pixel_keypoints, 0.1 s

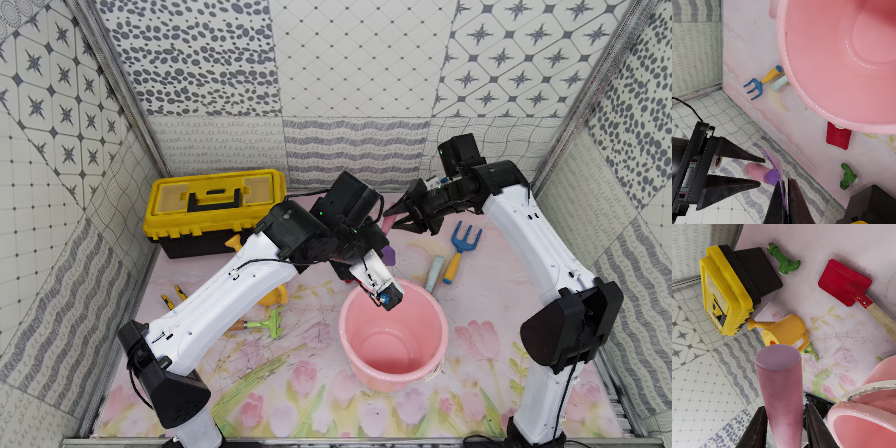R 119 -12 802, -72 28 63, 54 79 28, 30. L 75 56 700, 52 20 83, -71 65 28, 5. Camera 889, 0 -63 -78

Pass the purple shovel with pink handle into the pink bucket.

R607465497545466489566516503 L509528503537548502545538504
